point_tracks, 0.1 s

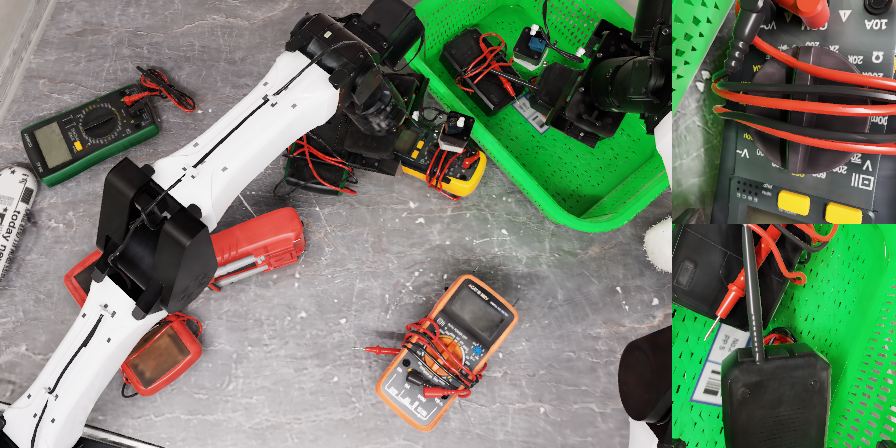R 300 -174 737, -8 -23 97, 43 -89 -17, 80. L 92 -111 783, 46 28 84, -34 93 -13, 80. Camera 750, 0 -29 -96
0: (627.3, 85.1, 0.620)
1: (554.6, 121.8, 0.746)
2: (594.0, 48.3, 0.728)
10: (368.0, 100.0, 0.682)
11: (392.6, 175.5, 0.777)
12: (416.7, 107.5, 0.789)

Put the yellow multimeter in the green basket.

0: (627.5, 84.8, 0.620)
1: (554.8, 121.7, 0.745)
2: (594.3, 48.1, 0.728)
10: (367.4, 102.1, 0.682)
11: (393.0, 175.4, 0.775)
12: (416.6, 116.9, 0.787)
